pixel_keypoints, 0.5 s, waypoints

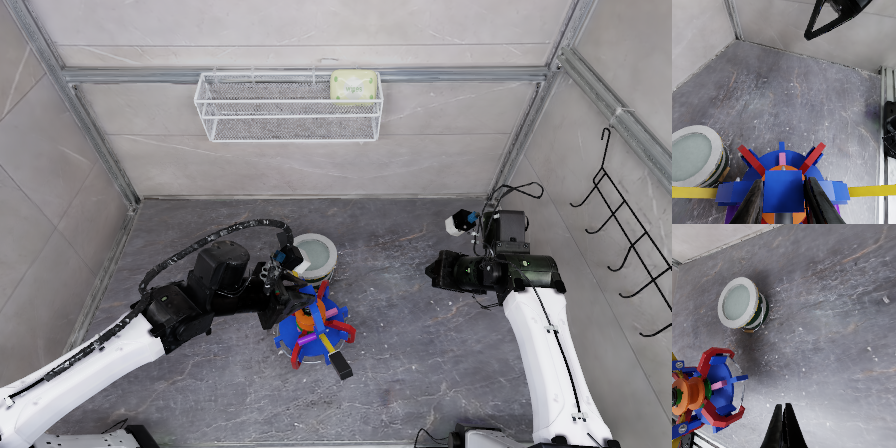R 191 95 758, -43 9 90, 89 22 41, 0. L -59 128 712, 79 5 61, 41 69 -59, 28. Camera 885, 0 -65 -76

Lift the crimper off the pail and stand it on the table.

R641573500591570500599572500 L414634568472637568466615557
